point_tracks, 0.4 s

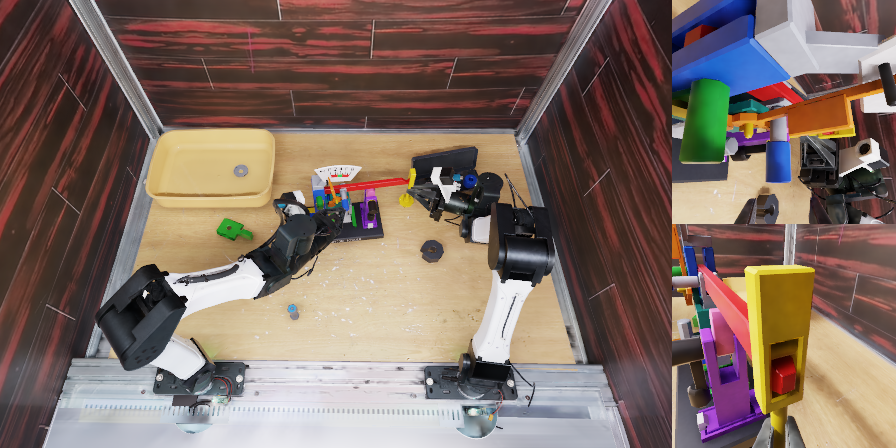R 194 -86 1030, -93 -29 22, 36 -83 42, 7. L 4 -20 931, 54 -52 66, 45 -48 -75, 30. Camera 981, -1 -49 -87
0: (458.7, 203.5, 1.004)
1: (410.4, 194.7, 1.025)
2: (413.4, 186.2, 1.036)
10: (307.2, 243.9, 0.851)
11: (342.7, 209.7, 0.912)
12: (332.9, 220.4, 0.949)

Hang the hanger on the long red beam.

0: (459.8, 202.0, 1.002)
1: (411.4, 193.9, 1.023)
2: (413.6, 186.7, 1.033)
10: (307.1, 243.9, 0.851)
11: (342.6, 209.6, 0.912)
12: (332.8, 220.4, 0.950)
